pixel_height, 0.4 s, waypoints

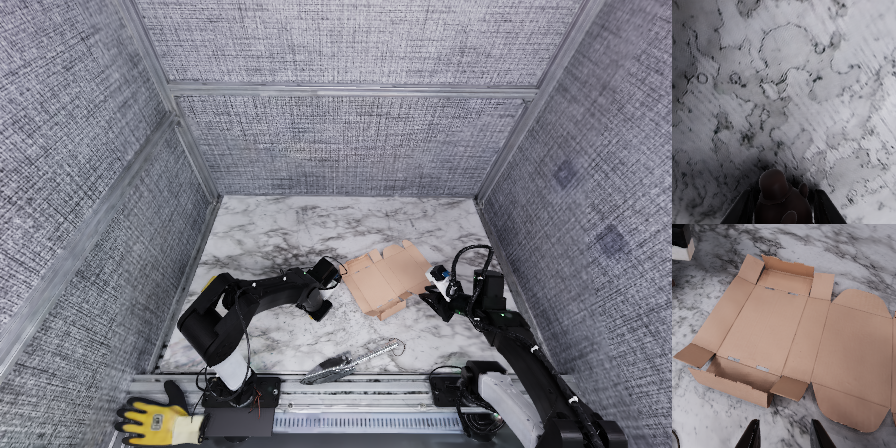R 269 759 365, -60 58 56, 68 0 73, 29. L -52 867 359, 12 98 14, 75 0 -66, 37. Camera 881, 1 77 64, 100 -1 0

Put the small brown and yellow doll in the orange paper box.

R426293122500500500499 L319310014499501499490
